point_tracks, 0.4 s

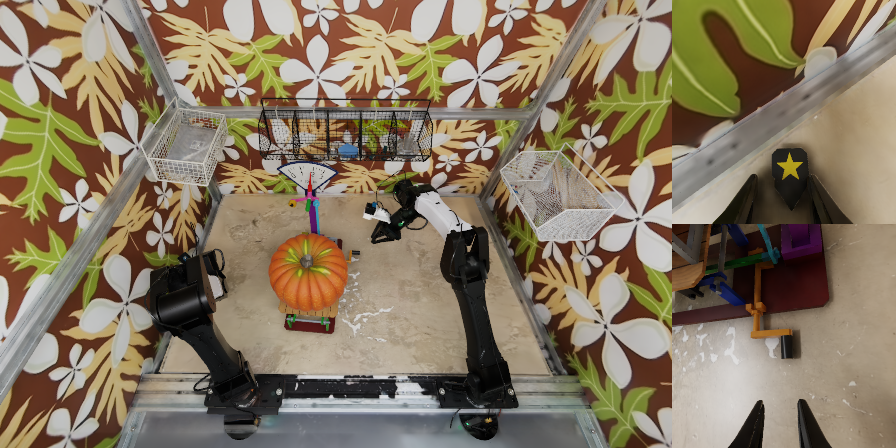R 137 52 978, -64 58 50, 11 -58 81, 24. L -462 191 959, -61 7 79, 59 -63 51, 36. Camera 881, 0 -63 -78
0: (401.2, 218.6, 0.918)
1: (375.1, 242.7, 0.961)
2: (375.1, 235.0, 0.996)
10: (210.1, 283.2, 0.864)
11: (207.9, 273.8, 0.973)
12: (194.2, 285.7, 0.945)

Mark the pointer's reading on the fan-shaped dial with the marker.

0: (401.3, 216.6, 0.913)
1: (374.6, 240.5, 0.955)
2: (374.3, 232.6, 0.990)
10: (208.9, 280.3, 0.872)
11: (206.8, 270.4, 0.980)
12: (193.2, 282.1, 0.952)
